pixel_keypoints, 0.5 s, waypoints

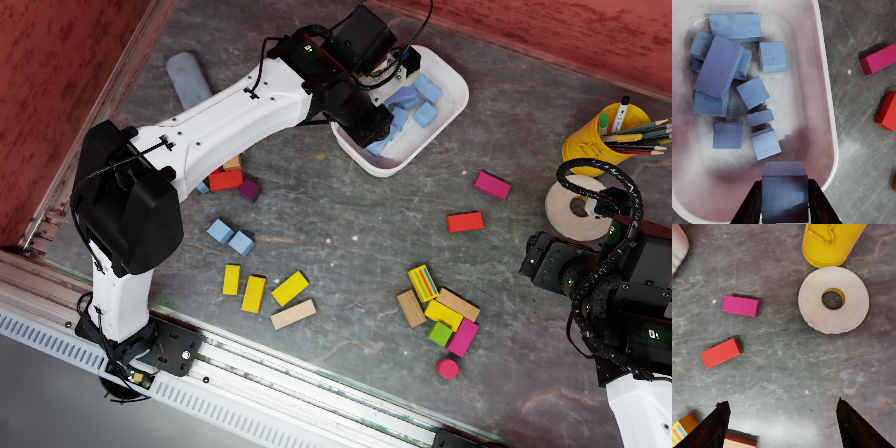R 324 38 644, 15 -32 94, 95 31 -5, 72. L 66 -158 724, 44 11 89, 58 73 -37, 29. Camera 786, 1 -22 -97

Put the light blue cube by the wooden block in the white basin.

R771645493707568497768601494 L530311497566353502550333495
